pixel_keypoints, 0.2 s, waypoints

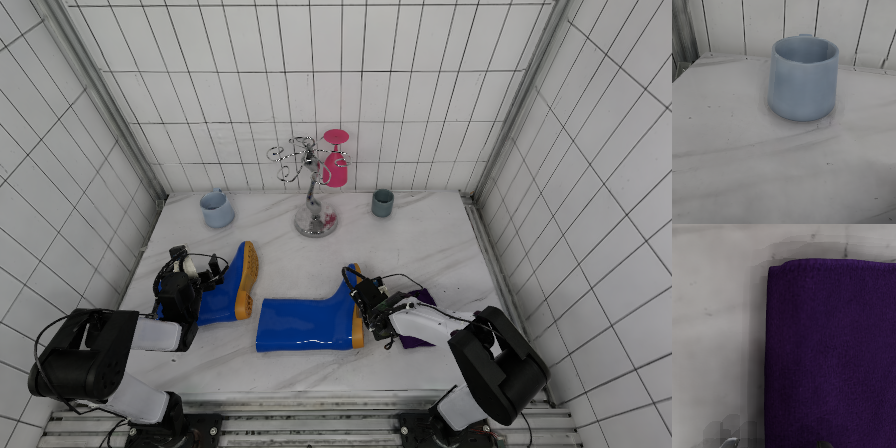R 158 262 894, 28 27 92, 91 -38 -17, 29. L -383 104 913, -19 -58 79, 98 -19 10, 93. Camera 882, 0 -64 -77

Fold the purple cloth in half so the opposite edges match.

R552646500555647497562643502
